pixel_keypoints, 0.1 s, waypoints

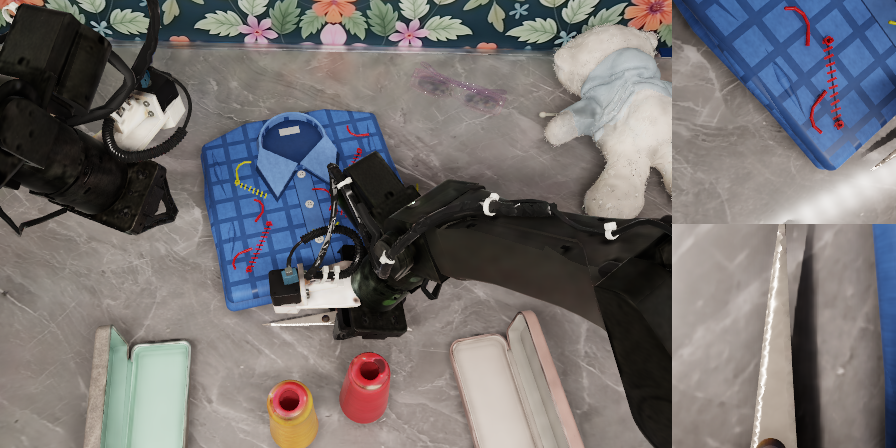R 6 113 737, -40 50 76, -13 -86 50, 32. L -181 -15 627, 31 25 92, 88 29 -37, 21. Camera 702, 1 -52 -85

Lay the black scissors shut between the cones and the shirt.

R551579503507689492499611505 L243419500339485501311471498
